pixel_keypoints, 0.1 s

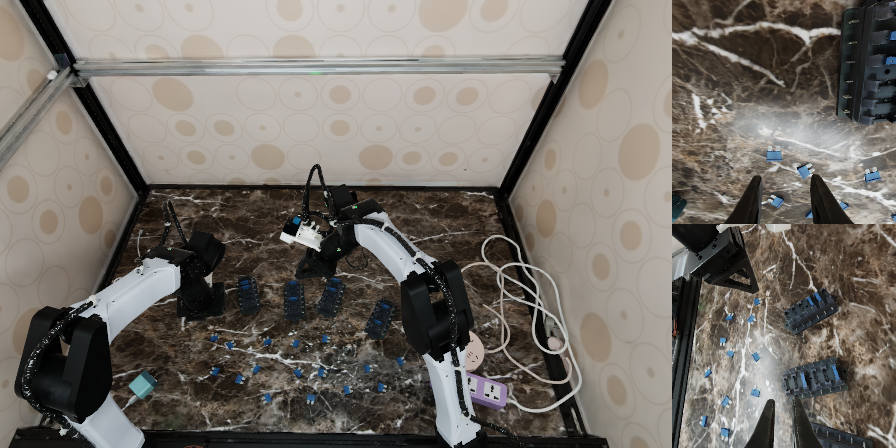R -81 110 905, -72 55 43, 13 -51 85, 14. L -291 212 921, 1 57 82, 98 -17 10, 34. Camera 929, -1 -62 -79

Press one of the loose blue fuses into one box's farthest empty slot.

R492532501452585478453576474 L362611506386644501366651500
